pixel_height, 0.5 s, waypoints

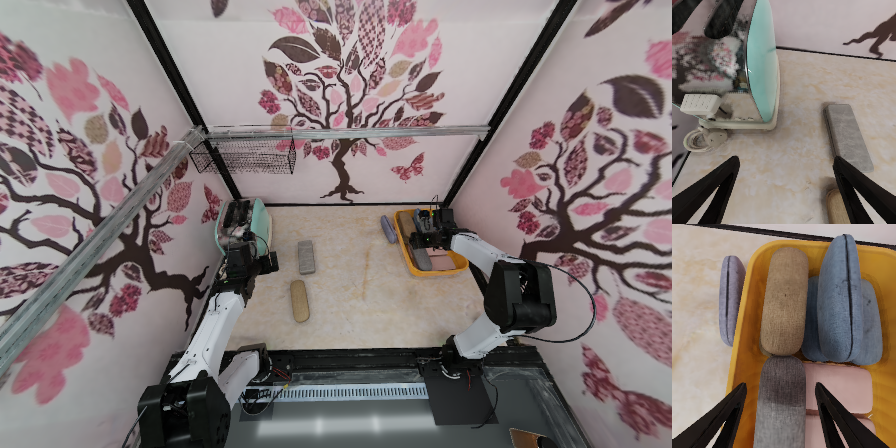R 355 699 495, -7 83 55, 99 0 14, 72. L -283 644 376, -8 65 76, 99 -4 13, 94. Camera 801, 0 77 64, 100 1 0

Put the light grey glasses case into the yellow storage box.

R394240155498499505520 L245278159450479492500
